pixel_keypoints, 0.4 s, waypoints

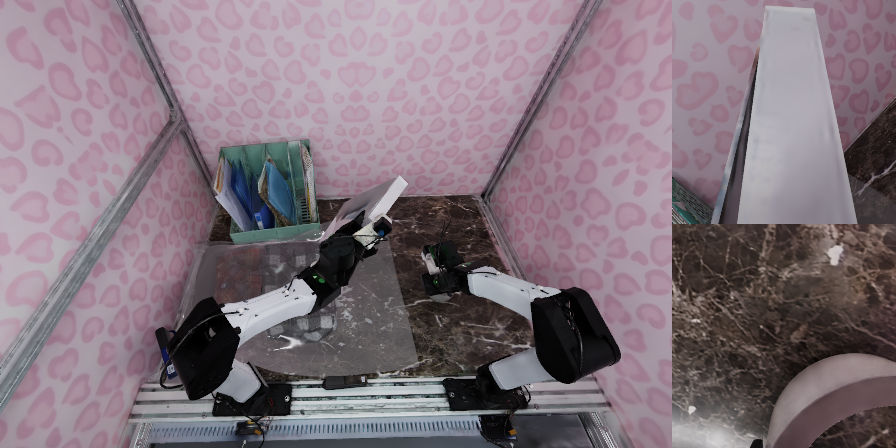R 306 197 914, -6 29 95, 98 -17 11, 14. L 84 -11 741, 43 -69 59, 73 64 21, 39. Camera 873, -1 -64 -77

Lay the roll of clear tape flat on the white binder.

R623573386600582401606580400 L513544500534498494529490505
